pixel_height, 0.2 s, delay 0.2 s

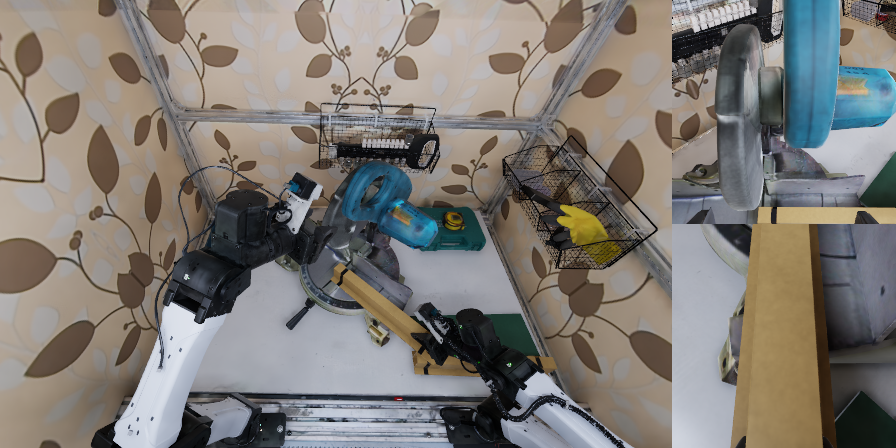R 240 793 295, -56 65 52, 68 1 73, 30. L -25 434 374, 64 36 68, 73 0 -68, 65. Camera 909, 1 76 65, 100 -2 0

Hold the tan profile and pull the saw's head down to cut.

R417318124503497502481 L342194518517498483499
